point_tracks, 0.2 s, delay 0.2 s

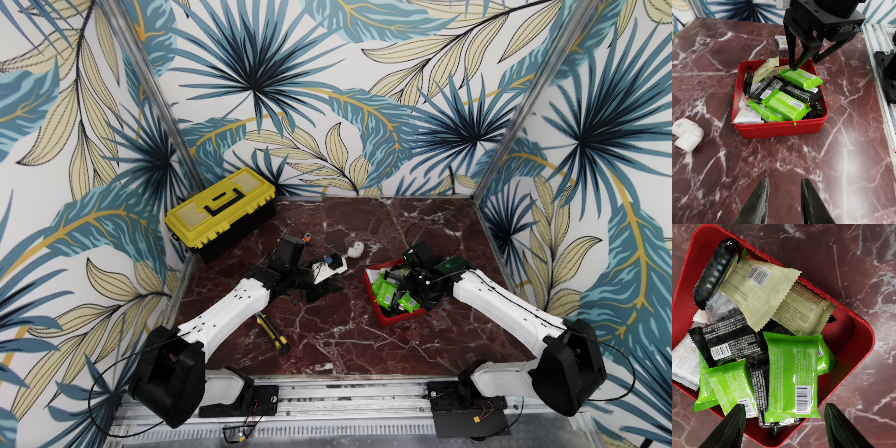R 231 206 843, -5 39 92, 74 63 -23, 55. L 5 167 790, 82 24 53, 18 76 -62, 22. Camera 895, 2 -62 -78
0: (427.9, 285.7, 0.732)
1: (403.8, 284.9, 0.851)
2: (424.3, 302.4, 0.834)
10: (299.6, 278.4, 0.726)
11: (339.2, 291.1, 0.777)
12: (336.4, 277.7, 0.803)

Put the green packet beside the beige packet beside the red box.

0: (427.7, 286.1, 0.735)
1: (404.7, 285.6, 0.855)
2: (425.7, 303.2, 0.835)
10: (299.6, 278.4, 0.726)
11: (339.2, 291.2, 0.776)
12: (336.4, 277.6, 0.803)
